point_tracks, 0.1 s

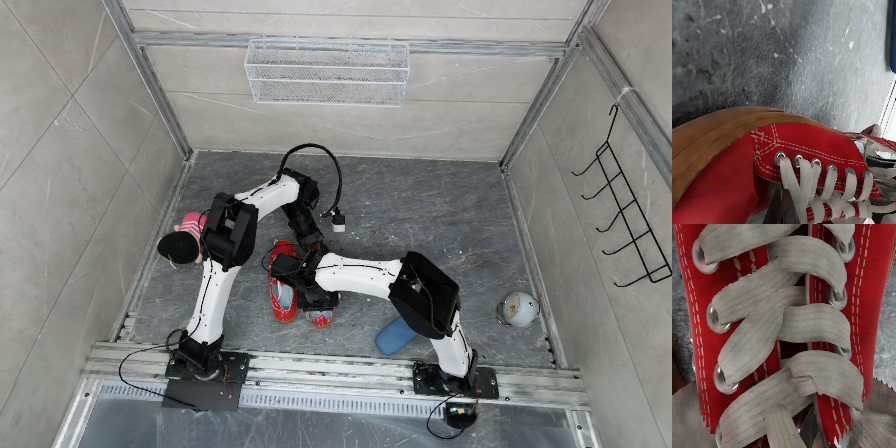R -43 213 937, 3 46 89, 100 -4 -1, 29. L -50 94 995, 39 86 33, 28 24 -93, 0. Camera 938, 0 -56 -83
0: (316.3, 290.6, 0.830)
1: (310.5, 304.2, 0.937)
2: (329.0, 303.4, 0.936)
10: (300.5, 220.9, 0.955)
11: (319.3, 258.4, 0.986)
12: (317.7, 256.1, 1.004)

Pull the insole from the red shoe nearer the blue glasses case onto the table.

0: (316.9, 289.7, 0.846)
1: (310.9, 304.1, 0.951)
2: (329.3, 303.4, 0.951)
10: (301.1, 223.5, 0.962)
11: (318.9, 260.8, 0.995)
12: (317.3, 258.3, 1.014)
